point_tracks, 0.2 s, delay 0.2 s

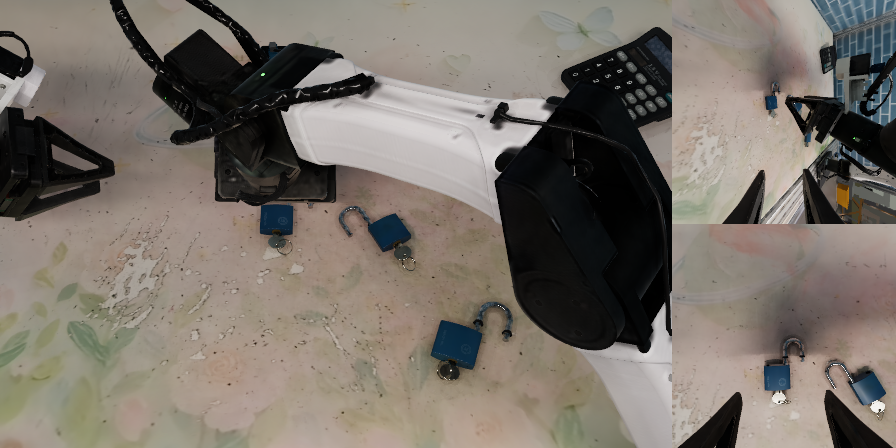R -60 -49 788, 0 10 100, 100 1 0, 69. L -227 -45 692, 77 5 63, 60 -38 -70, 32. Camera 716, -1 -56 -83
0: (269.8, 156.5, 0.668)
1: (237.9, 177.3, 0.788)
2: (321.7, 178.4, 0.788)
10: (-49.8, 162.7, 0.616)
11: (102.7, 163.8, 0.674)
12: (82.1, 187.5, 0.710)

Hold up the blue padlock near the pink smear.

0: (256.6, 168.8, 0.684)
1: (230.8, 195.7, 0.803)
2: (312.5, 195.2, 0.801)
10: (-37.5, 163.9, 0.619)
11: (116.4, 163.6, 0.650)
12: (106.3, 194.4, 0.689)
